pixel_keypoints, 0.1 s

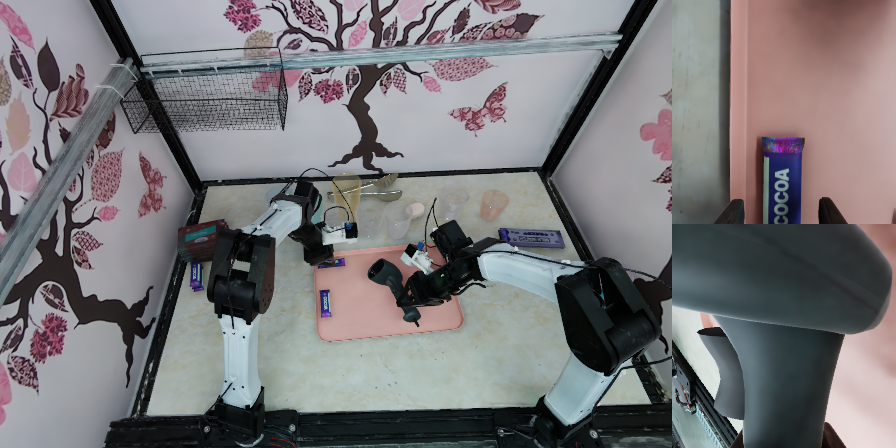R 166 186 870, -65 55 53, 71 19 68, 34. L -15 87 992, 46 52 72, 9 78 -62, 39. Camera 886, -5 -61 -79

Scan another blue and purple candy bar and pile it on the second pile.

R610581500567616513572617487 L473519507495567505494536509
